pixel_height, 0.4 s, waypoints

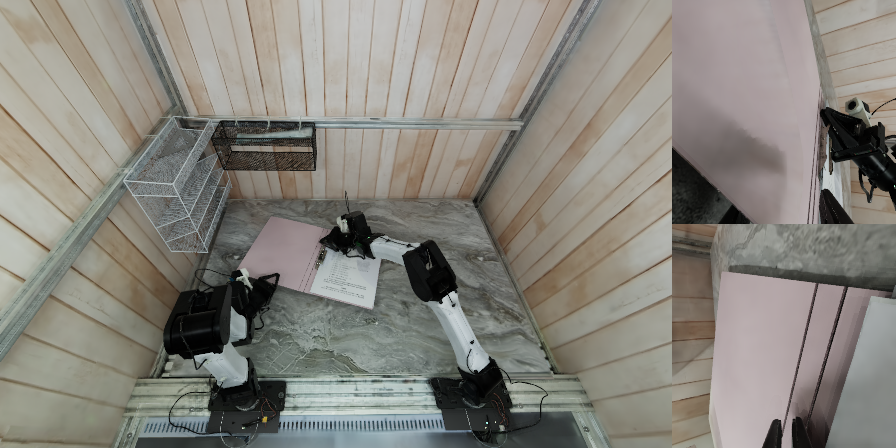R -46 848 628, -81 49 32, 52 86 -2, 6. L -204 831 452, 39 35 85, 40 -90 19, 42. Camera 876, 0 76 65, 100 -1 0

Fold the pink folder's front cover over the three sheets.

R323242022503500499494 L274281045508499510484
